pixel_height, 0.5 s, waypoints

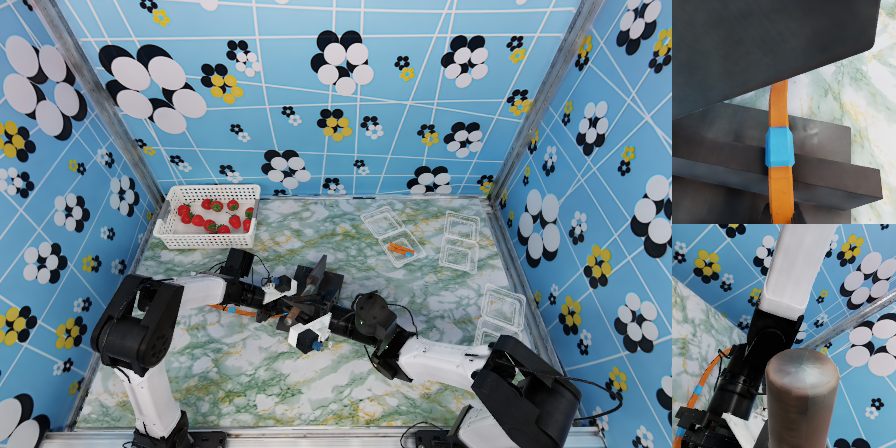R -99 672 324, -94 1 33, 19 -81 56, 16. L -114 850 401, 86 50 -3, -2 -3 -100, 10. Camera 909, -1 78 62, 100 1 0

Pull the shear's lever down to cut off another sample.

R295355115529483459493 L295308059500500500494
